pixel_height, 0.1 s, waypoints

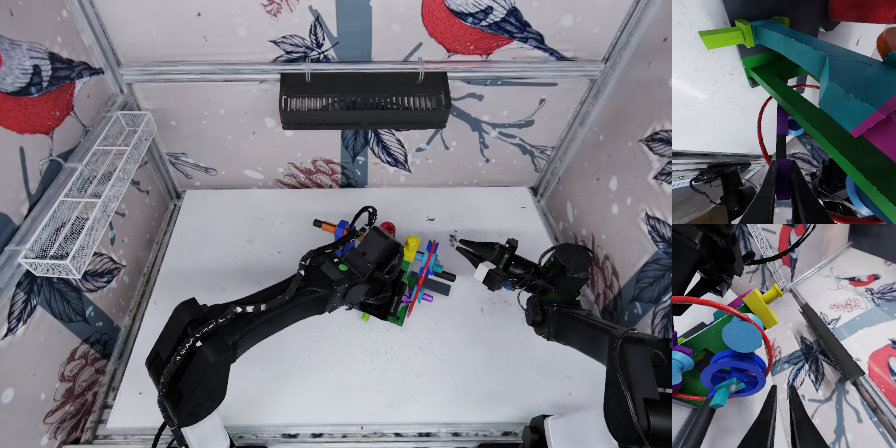R 260 635 478, -85 -1 53, 29 -85 44, 13. L 133 703 400, 59 77 24, 36 -52 78, 14. Camera 876, 0 76 65, 100 0 0

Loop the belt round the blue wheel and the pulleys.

R466253234498499500499 L402298173500501500499
